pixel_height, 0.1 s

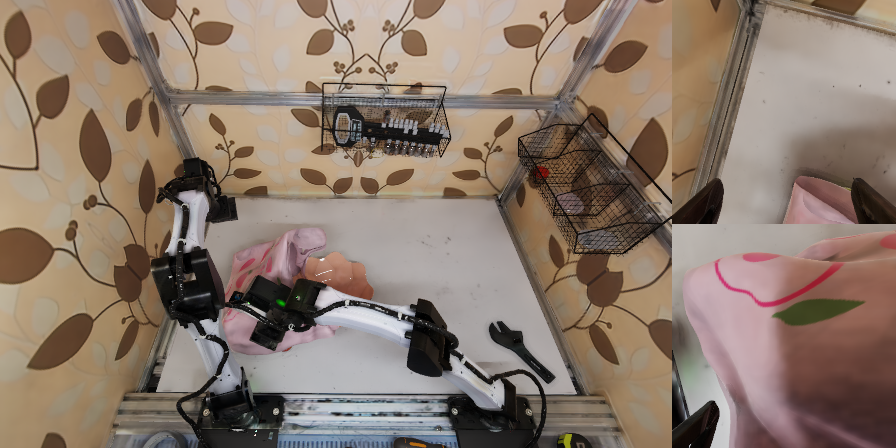R -169 797 323, -45 88 18, 29 -4 96, 85. L -345 729 618, -11 89 44, 97 0 25, 86. Camera 917, 1 77 63, 100 -1 0

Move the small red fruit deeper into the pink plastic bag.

R278326115483548495499 L217217188500500500501
